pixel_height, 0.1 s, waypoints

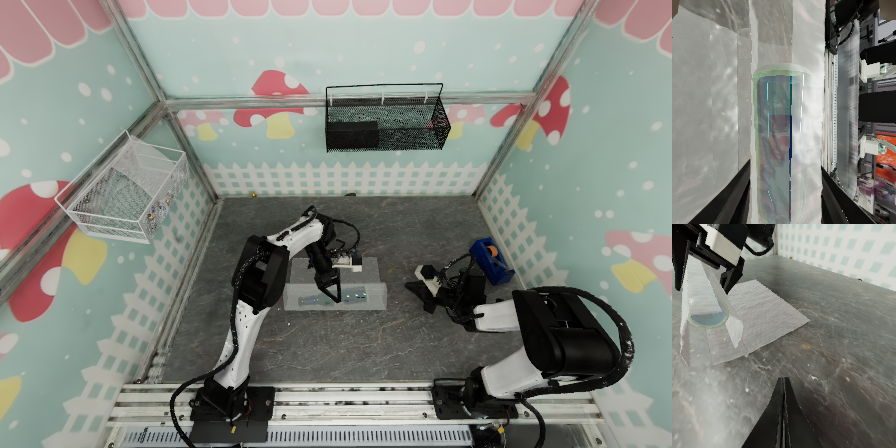R 234 751 360, -76 41 51, 56 1 83, 0. L 3 736 327, 42 67 -61, -1 -67 -74, 54. Camera 796, 0 77 63, 100 0 0

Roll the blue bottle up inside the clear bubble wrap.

R410286044499500500500 L336296064494500503488
